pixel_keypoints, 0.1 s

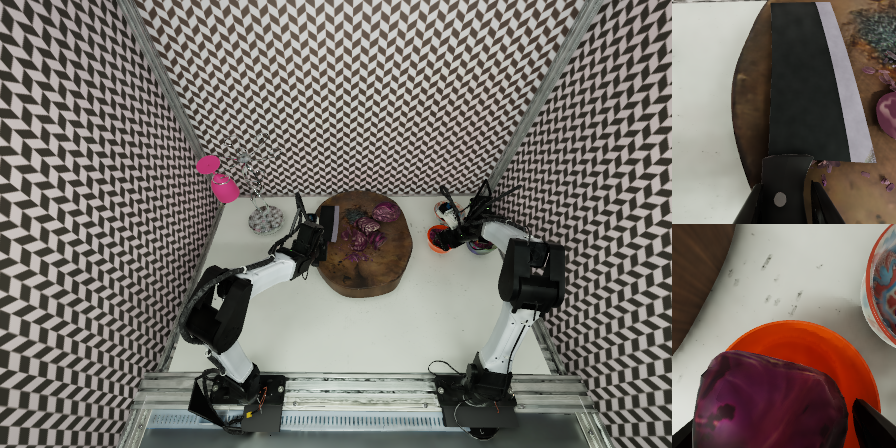R 390 48 988, -24 18 95, 87 -39 30, 85. L -67 71 939, 14 -13 98, 99 5 -13, 31. Camera 882, -2 -62 -78

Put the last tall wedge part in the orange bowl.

R631512500596529498619510501 L472547494484535497477534493
